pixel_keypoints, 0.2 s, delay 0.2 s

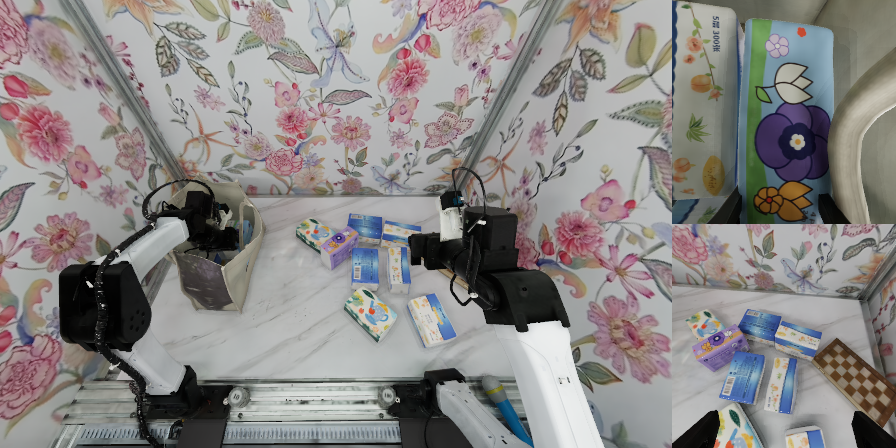R 217 34 564, -8 -24 97, 100 -7 6, 94. L -340 70 822, 17 32 93, 98 -10 -14, 45. Camera 793, 0 -64 -77

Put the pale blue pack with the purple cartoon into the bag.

R626552500570526500621520500 L375518507405530509390531507
